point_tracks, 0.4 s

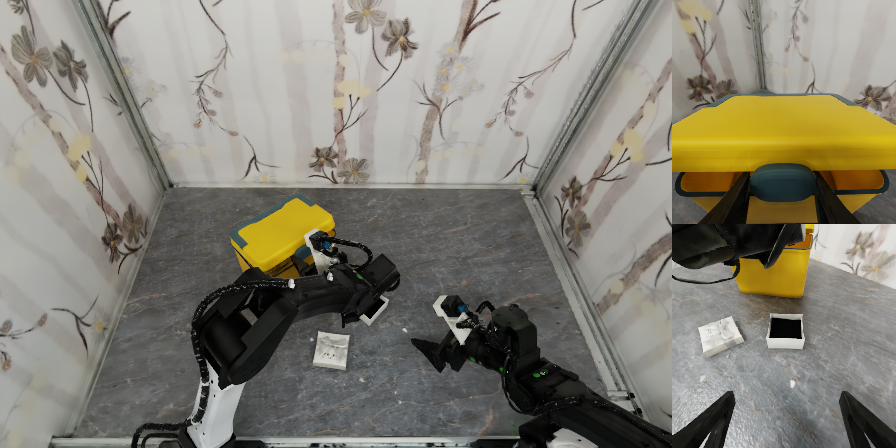R 197 218 832, -70 -17 70, 64 -58 50, 88. L -68 68 889, -62 -48 61, 77 -48 41, 50. Camera 879, 1 -64 -77
0: (483.9, 349.9, 0.748)
1: (415.4, 346.6, 0.804)
2: (442.4, 310.1, 0.859)
10: (339.5, 284.9, 0.815)
11: (318.3, 246.1, 0.903)
12: (293.0, 262.3, 0.874)

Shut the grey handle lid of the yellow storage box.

0: (483.9, 349.9, 0.748)
1: (415.4, 346.6, 0.804)
2: (442.3, 310.2, 0.859)
10: (339.1, 291.9, 0.830)
11: (317.9, 254.6, 0.920)
12: (294.3, 269.9, 0.892)
